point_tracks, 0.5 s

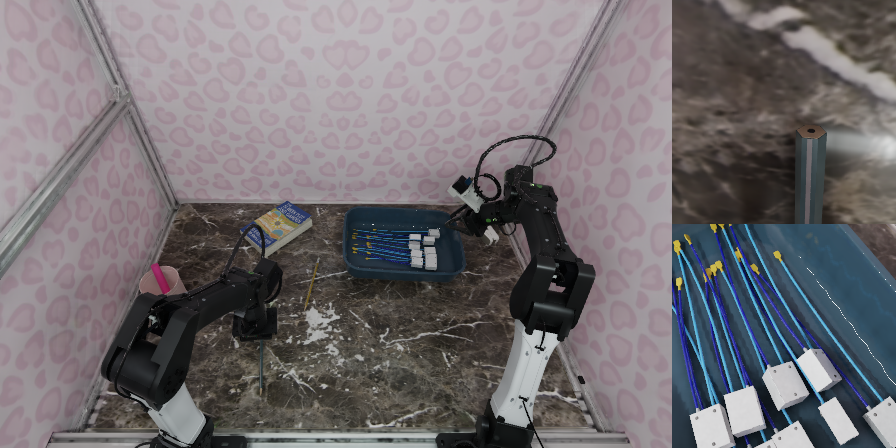R 317 -11 963, -63 14 76, 56 -60 57, 33. L -195 289 899, -5 68 74, 99 -5 11, 28. Camera 890, 3 -66 -75
0: (495.4, 212.9, 0.871)
1: (448.7, 225.9, 0.948)
2: (455.9, 214.5, 0.978)
10: (253.4, 314.6, 0.811)
11: (268.8, 336.8, 0.902)
12: (249.4, 338.5, 0.897)

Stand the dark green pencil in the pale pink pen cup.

0: (495.4, 213.0, 0.871)
1: (448.8, 225.9, 0.948)
2: (455.9, 214.6, 0.977)
10: (254.8, 315.0, 0.822)
11: (271.1, 336.5, 0.913)
12: (252.1, 338.3, 0.909)
